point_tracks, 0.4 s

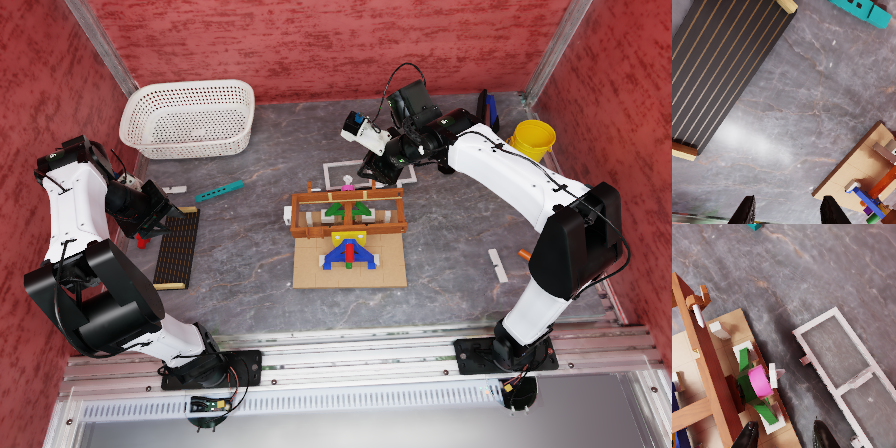R 63 -121 802, -54 13 83, 43 -81 40, 28. L -339 -6 784, 32 27 91, 70 -72 -3, 37. Camera 831, -2 -49 -87
0: (404.9, 150.7, 0.702)
1: (361.3, 175.7, 0.793)
2: (370.3, 158.7, 0.812)
10: (124.6, 202.4, 0.675)
11: (181.8, 211.3, 0.783)
12: (162.9, 231.1, 0.785)

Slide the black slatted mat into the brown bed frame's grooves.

0: (440.3, 143.4, 0.659)
1: (387.2, 170.9, 0.744)
2: (397.0, 154.8, 0.767)
10: (115.0, 236.2, 0.704)
11: (162.2, 247.9, 0.819)
12: (149.6, 272.7, 0.796)
